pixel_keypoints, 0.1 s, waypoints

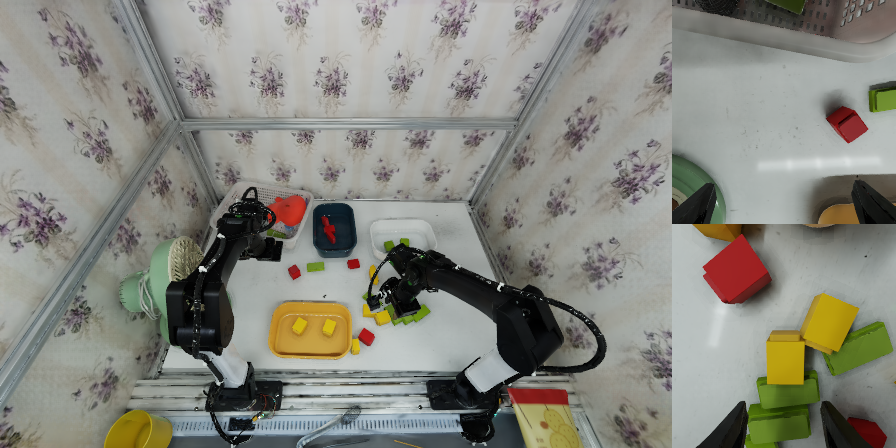R 174 264 849, -25 68 68, -32 -73 61, 48. L -236 105 886, 0 43 91, 100 4 -1, 89. Camera 889, 1 -64 -77

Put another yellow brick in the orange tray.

R569602517559648512548614519 L418528499444549500411547499
